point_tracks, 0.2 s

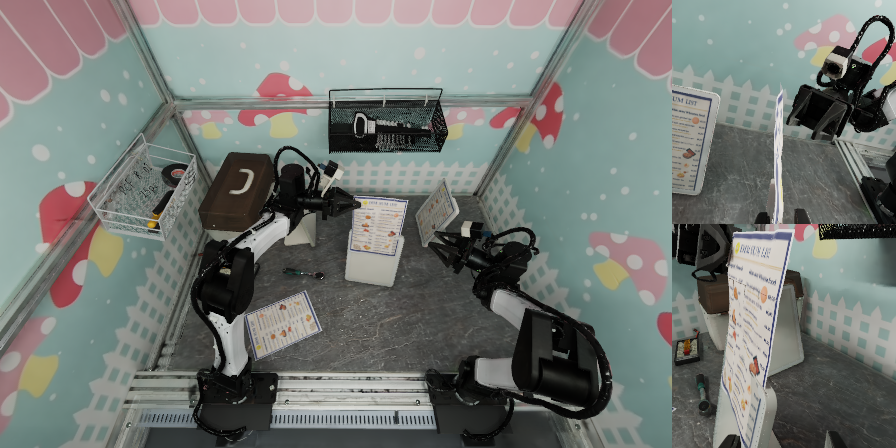R 280 46 773, -83 -44 35, 56 -63 54, 37. L 56 -56 767, 100 9 -3, -8 57 -82, 9. Camera 881, 0 -62 -78
0: (479.7, 261.2, 0.732)
1: (432.4, 247.4, 0.758)
2: (439.9, 233.8, 0.789)
10: (313.1, 200.0, 0.771)
11: (356.0, 206.4, 0.756)
12: (356.2, 201.2, 0.779)

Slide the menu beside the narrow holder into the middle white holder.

0: (479.7, 261.2, 0.732)
1: (432.4, 247.5, 0.758)
2: (439.9, 233.8, 0.789)
10: (314.0, 199.8, 0.778)
11: (356.5, 205.9, 0.762)
12: (356.9, 201.7, 0.781)
